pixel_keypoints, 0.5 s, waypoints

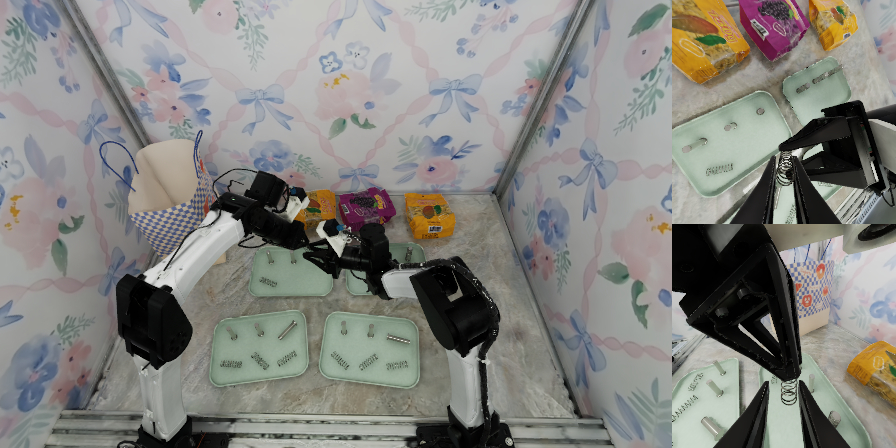R -68 71 884, -95 -12 29, 29 -67 68, 30. L -85 45 870, 50 31 81, 82 14 -56, 17. Camera 878, -3 -64 -76

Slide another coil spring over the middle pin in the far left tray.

R541553479493561491499535494 L426499536458519542452519529
